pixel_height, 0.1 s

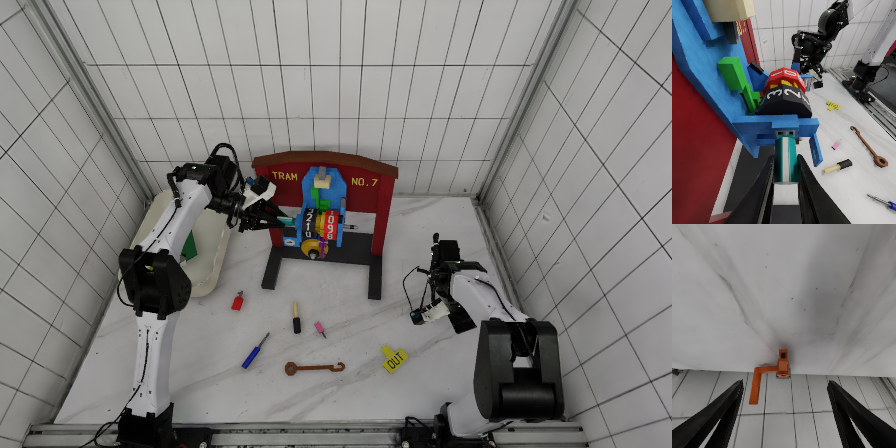R 318 815 404, 43 89 15, -24 -5 97, 86. L -134 655 564, 92 37 -10, -12 3 -99, 22. Camera 880, 0 76 64, 100 0 0

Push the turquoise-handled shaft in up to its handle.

R462310065500500500501 L284221224499500500478
